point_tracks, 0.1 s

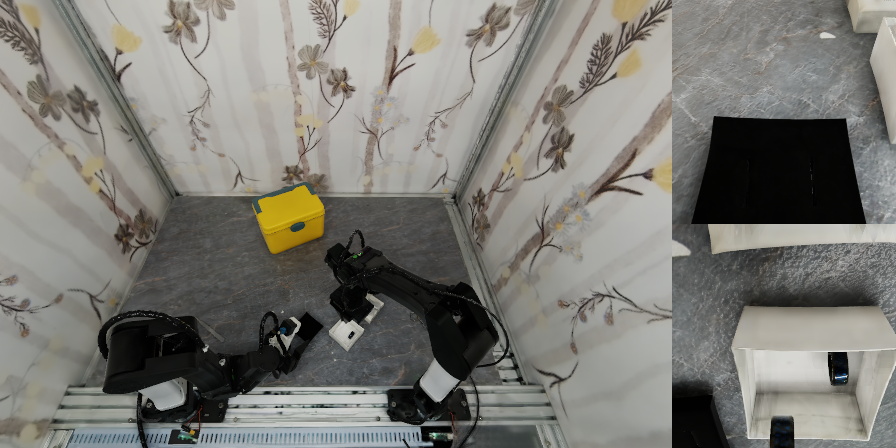R 27 260 829, -16 73 66, 74 54 -41, 7. L -108 323 857, 56 -23 80, 77 50 -40, 59. Camera 888, 1 -64 -77
0: (354.6, 293.1, 0.749)
1: (342.0, 315.0, 0.834)
2: (349.4, 321.6, 0.823)
10: (267.0, 362.2, 0.761)
11: (308.4, 346.3, 0.841)
12: (288.5, 328.3, 0.872)

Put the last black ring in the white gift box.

0: (351.8, 300.3, 0.778)
1: (340.2, 321.0, 0.863)
2: (346.0, 326.3, 0.854)
10: (266.2, 361.9, 0.760)
11: (306.8, 344.2, 0.841)
12: (288.6, 328.0, 0.869)
